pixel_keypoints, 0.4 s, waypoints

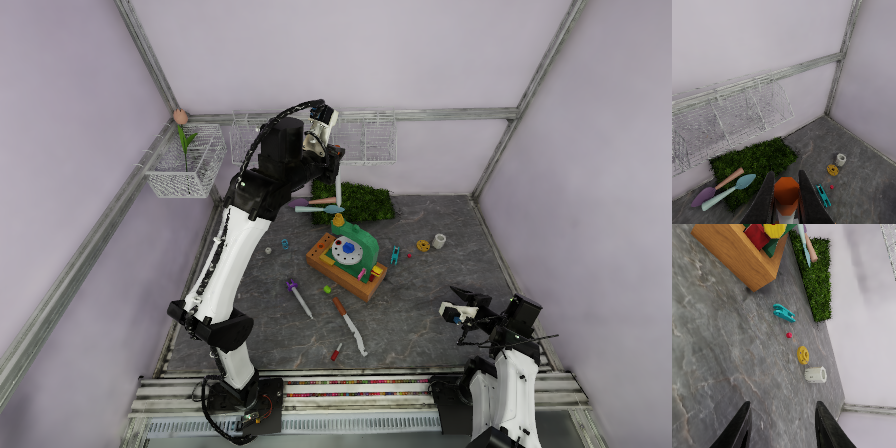R 340 212 803, -47 -33 82, 24 -94 -25, 42. L 3 -164 622, 56 -45 69, 82 44 -37, 14. Camera 888, 0 -63 -78

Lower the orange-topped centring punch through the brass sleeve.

R653646500611624501619592499 L467418499506396502496391498
